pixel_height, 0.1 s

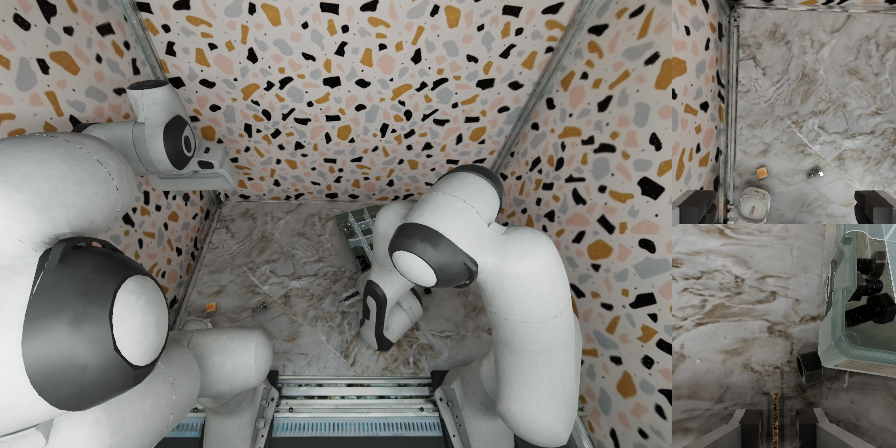R 97 872 440, -16 93 34, 88 -3 47, 18. L -338 511 521, 0 100 0, 100 0 3, 78. Camera 894, 1 76 65, 100 -1 0

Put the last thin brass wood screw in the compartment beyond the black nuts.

R360292016498500503501 L203197382500500500501
